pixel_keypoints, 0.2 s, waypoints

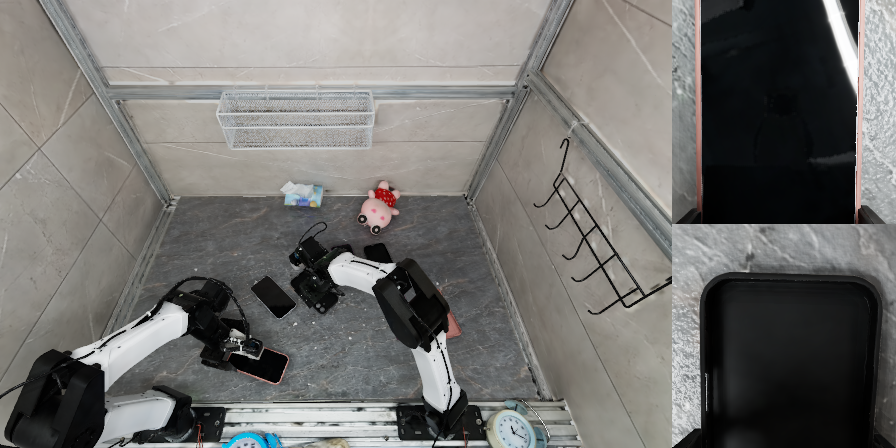R -64 201 965, -24 43 87, 70 -55 46, 74. L -250 334 822, 33 68 65, -29 73 -62, 74. Camera 888, 0 -64 -77

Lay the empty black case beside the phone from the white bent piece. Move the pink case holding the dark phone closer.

R487582500469612503488586497 L379665509401719510415677496
